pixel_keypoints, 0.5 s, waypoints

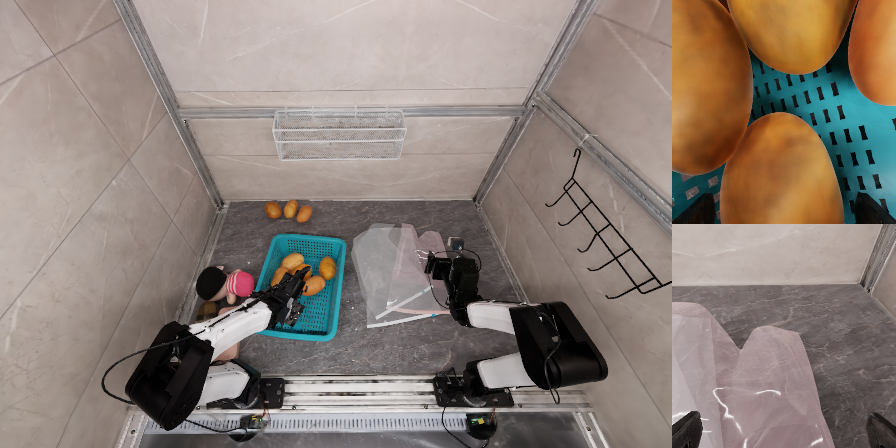R 361 104 902, 13 -51 85, 99 6 -11, 92. L -175 259 878, -16 20 97, 85 52 3, 79. Camera 879, -1 -65 -76

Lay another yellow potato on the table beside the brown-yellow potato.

R617584500 L446623508459627507436607509
